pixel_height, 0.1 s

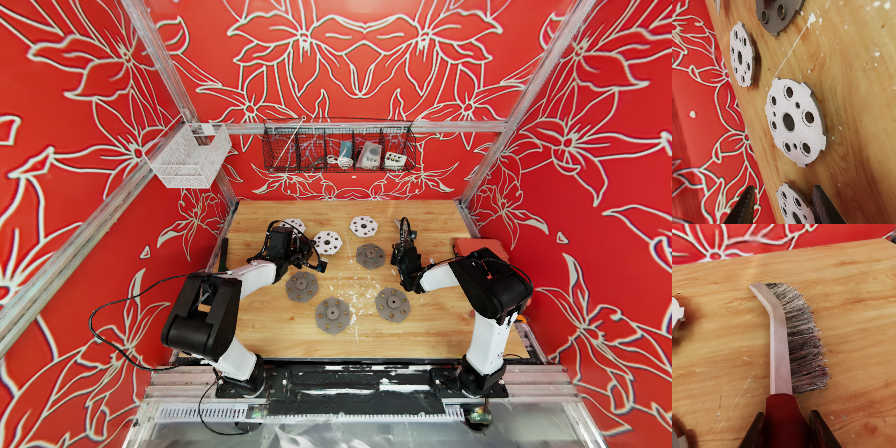R 270 758 499, 19 50 84, 97 2 -23, 30. L -96 689 466, 47 59 66, -34 81 -48, 36. Camera 791, -1 76 64, 100 1 0

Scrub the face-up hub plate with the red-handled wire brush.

R405254018497504497526 L312247102500500500501
